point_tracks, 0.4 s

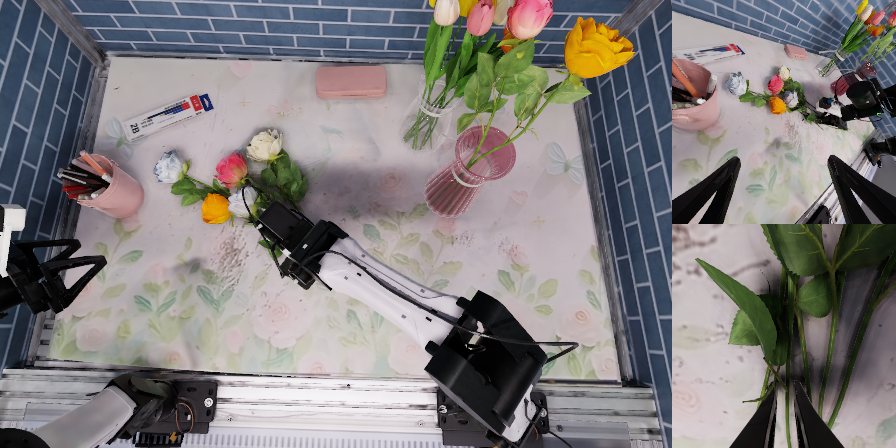R -58 72 734, -14 15 98, 61 -77 20, 17. L -389 47 557, 61 -41 68, 79 23 -57, 92. Camera 747, 1 -26 -96
0: (312.0, 256.1, 0.617)
1: (301.8, 266.8, 0.731)
2: (313.1, 252.5, 0.738)
10: (-17.6, 297.5, 0.475)
11: (97.2, 265.4, 0.525)
12: (68.3, 245.0, 0.589)

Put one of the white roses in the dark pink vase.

0: (313.2, 255.3, 0.625)
1: (303.3, 266.2, 0.739)
2: (314.6, 252.3, 0.746)
10: (-17.9, 297.3, 0.475)
11: (97.0, 265.2, 0.525)
12: (68.1, 244.8, 0.588)
